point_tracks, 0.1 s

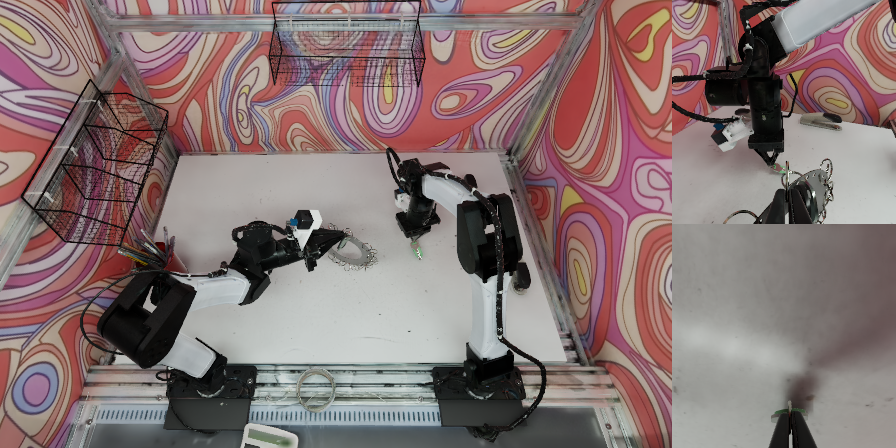R 217 34 1052, 4 59 81, 94 -29 17, 2. L 5 26 849, 94 -28 18, 33 77 -54, 2. Camera 937, -2 -56 -83
0: (420.0, 209.8, 0.955)
1: (410.2, 237.4, 1.050)
2: (417.2, 235.1, 1.053)
10: (287.0, 251.0, 0.828)
11: (340.0, 239.5, 0.843)
12: (336.8, 231.9, 0.855)

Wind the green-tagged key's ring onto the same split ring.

0: (418.6, 210.3, 0.959)
1: (409.3, 237.9, 1.054)
2: (415.8, 235.8, 1.058)
10: (287.0, 251.0, 0.828)
11: (339.9, 239.2, 0.844)
12: (337.0, 232.2, 0.855)
